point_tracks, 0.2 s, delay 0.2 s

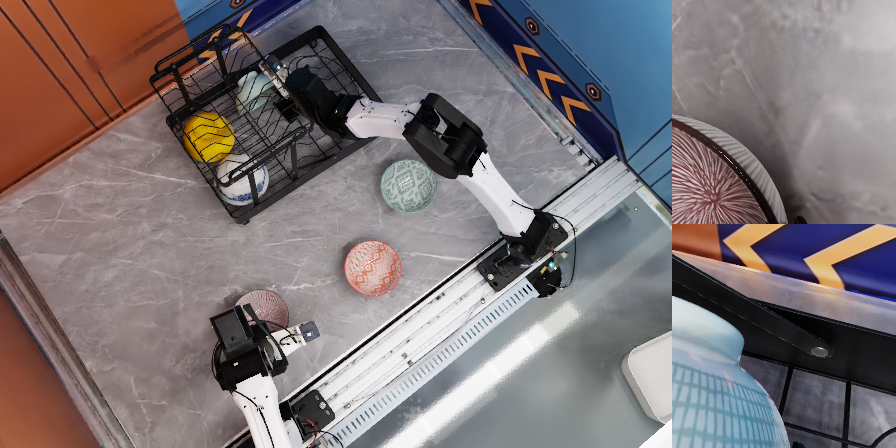R -129 -305 1525, -59 -44 68, 67 -74 10, 10. L -128 233 1366, 15 -5 99, 40 92 -1, 6. Camera 1426, 0 -28 -96
0: (307.9, 102.8, 1.443)
1: (272.9, 90.2, 1.523)
2: (282.1, 80.4, 1.526)
10: (255.0, 356.7, 1.247)
11: (273.9, 348.3, 1.366)
12: (268.6, 336.0, 1.366)

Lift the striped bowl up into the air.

0: (308.6, 103.4, 1.442)
1: (274.9, 89.4, 1.523)
2: (281.0, 82.8, 1.525)
10: (255.0, 356.7, 1.247)
11: (273.2, 346.8, 1.366)
12: (269.2, 337.5, 1.366)
